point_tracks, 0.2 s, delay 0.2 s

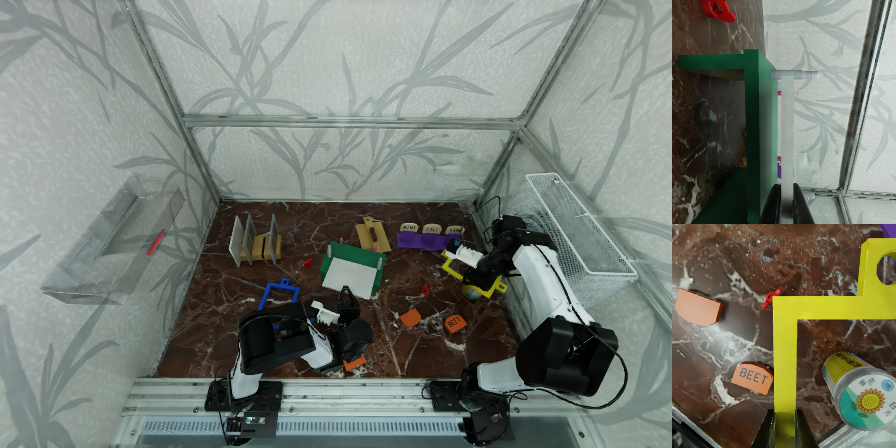R 386 164 802, -18 50 85, 67 -57 48, 12. L 31 204 837, -4 -70 71, 2 -71 -70, 6. Camera 886, 1 -64 -77
0: (495.0, 264.7, 0.700)
1: (465.0, 283.4, 0.794)
2: (469.8, 276.1, 0.810)
10: (348.7, 328.8, 0.752)
11: (346.3, 288.3, 0.828)
12: (345.8, 292.9, 0.846)

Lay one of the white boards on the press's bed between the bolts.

0: (495.0, 264.6, 0.700)
1: (465.9, 282.0, 0.797)
2: (468.9, 277.4, 0.807)
10: (348.9, 327.8, 0.750)
11: (345.9, 287.7, 0.827)
12: (345.7, 291.2, 0.842)
